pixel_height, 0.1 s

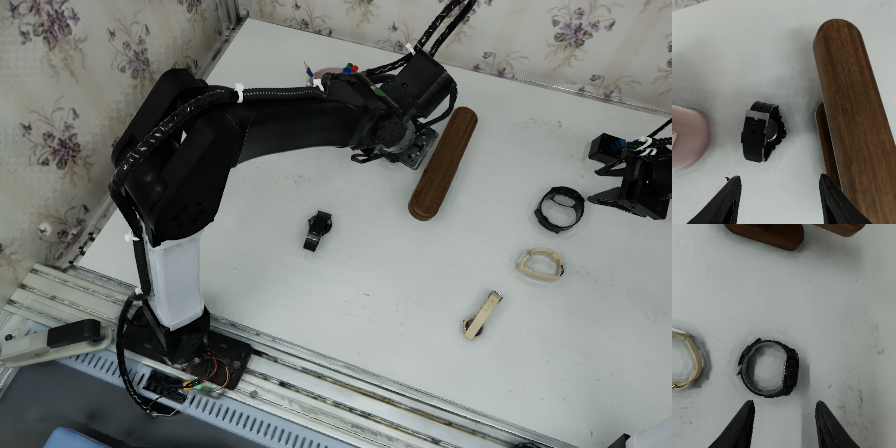R 409 597 411, -42 81 42, 34 -29 90, 44. L 112 603 511, 27 79 55, 83 11 -55, 57. Camera 714, -1 87 50, 100 1 0

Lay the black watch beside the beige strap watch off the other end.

R600186117500500500501 L401130120495517495491
